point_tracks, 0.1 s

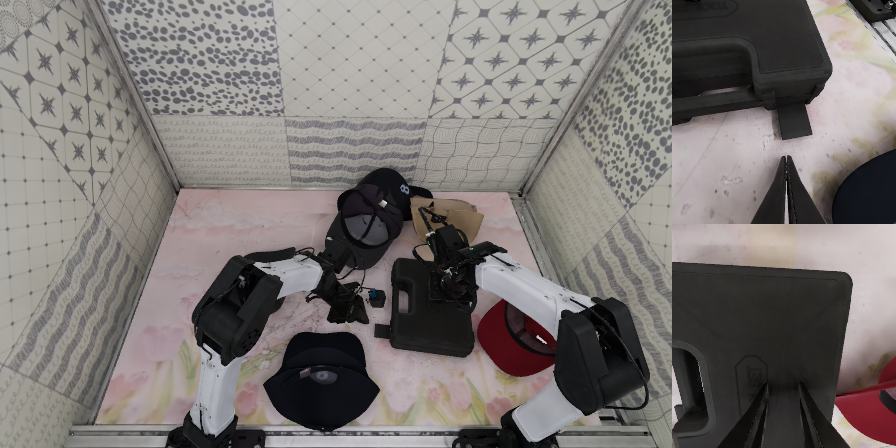R 271 178 892, 8 44 89, 99 5 -12, 32. L 69 240 908, 63 64 43, -30 72 -62, 2. Camera 884, 1 -63 -78
0: (456.2, 282.0, 0.785)
1: (435.0, 295.6, 0.895)
2: (456.6, 297.1, 0.889)
10: (333.3, 292.8, 0.856)
11: (362.5, 323.6, 0.901)
12: (364.8, 315.7, 0.915)

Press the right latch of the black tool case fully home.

0: (453.4, 289.6, 0.792)
1: (431.8, 307.2, 0.896)
2: (453.5, 308.6, 0.892)
10: (331.7, 294.8, 0.850)
11: (361.7, 326.1, 0.893)
12: (364.3, 318.3, 0.906)
